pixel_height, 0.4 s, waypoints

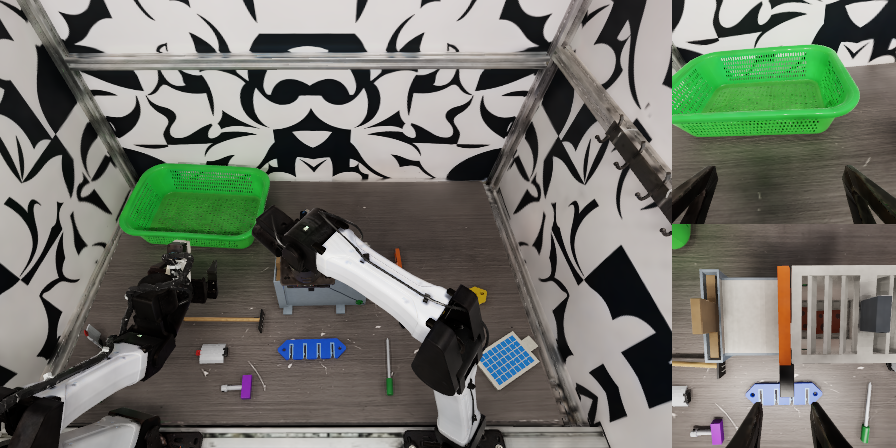R -48 687 399, -1 94 34, 100 0 3, 32. L -319 743 462, 0 31 95, 99 10 -3, 90. Camera 884, 1 79 62, 100 -1 0

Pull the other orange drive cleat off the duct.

R311282154500500500501 L193264141
